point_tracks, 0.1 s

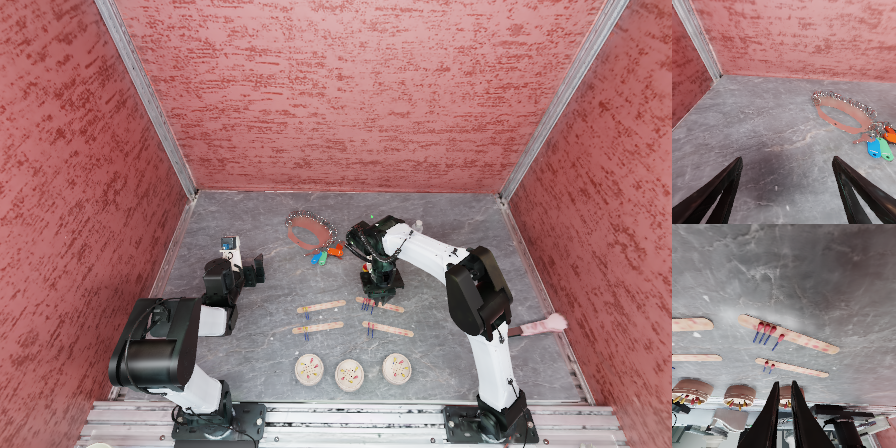R 117 208 888, 2 79 61, 99 -11 11, 12. L -261 97 928, 2 -48 87, 100 -3 -5, 92. Camera 882, 1 -63 -77
0: (382.3, 269.5, 0.815)
1: (373.4, 301.7, 0.886)
2: (385.0, 300.1, 0.890)
10: (230.8, 285.8, 0.823)
11: (263.3, 257.6, 0.926)
12: (224.1, 258.8, 0.931)

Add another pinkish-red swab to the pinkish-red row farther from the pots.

0: (383.0, 274.0, 0.784)
1: (374.5, 303.7, 0.864)
2: (385.6, 299.0, 0.873)
